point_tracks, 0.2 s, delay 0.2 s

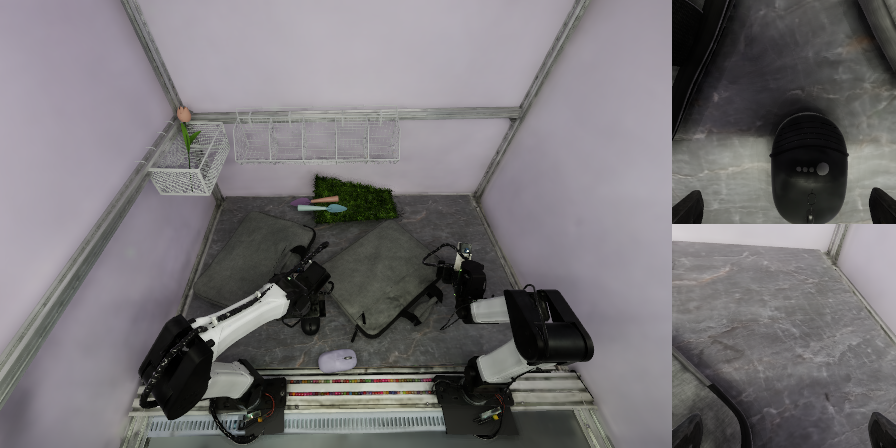R 413 129 936, 24 -43 87, 97 8 -23, 91. L -100 257 827, -3 41 91, 100 -6 6, 91. Camera 875, 0 -64 -77
0: (462.3, 283.6, 0.832)
1: (439.6, 260.1, 0.949)
2: (474.5, 263.6, 0.923)
10: (299.0, 303.5, 0.717)
11: (321.1, 307.9, 0.830)
12: (284.2, 310.6, 0.824)

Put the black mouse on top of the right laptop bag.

10: (301.6, 303.4, 0.715)
11: (323.2, 309.5, 0.826)
12: (286.1, 312.3, 0.818)
